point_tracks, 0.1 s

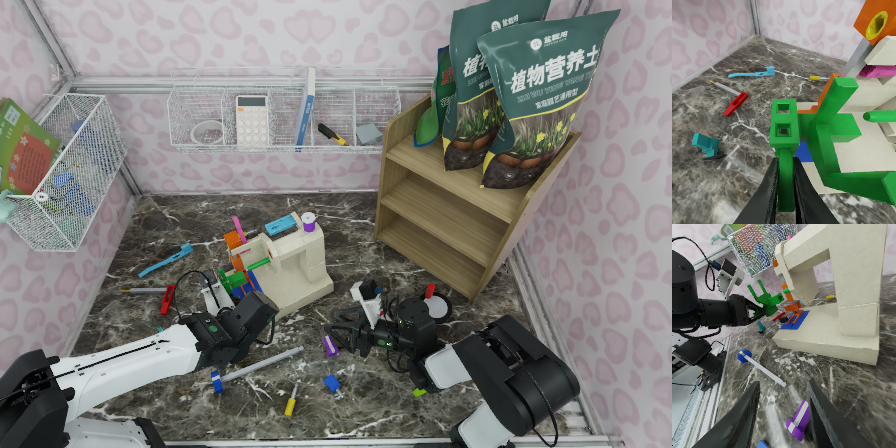R -3 211 826, -93 -14 35, 38 -33 87, 49. L -247 178 843, -35 -21 91, 88 -39 25, 12. Camera 879, -1 -64 -77
0: (388.8, 335.2, 0.784)
1: (328.3, 330.9, 0.796)
2: (340.5, 313.4, 0.856)
10: (229.3, 330.0, 0.734)
11: (230.7, 301.6, 0.847)
12: (216.8, 308.1, 0.839)

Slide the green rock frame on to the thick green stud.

0: (388.6, 334.6, 0.784)
1: (328.1, 330.3, 0.797)
2: (340.3, 312.8, 0.857)
10: (232.6, 327.0, 0.735)
11: (226.1, 298.6, 0.842)
12: (217.3, 302.7, 0.836)
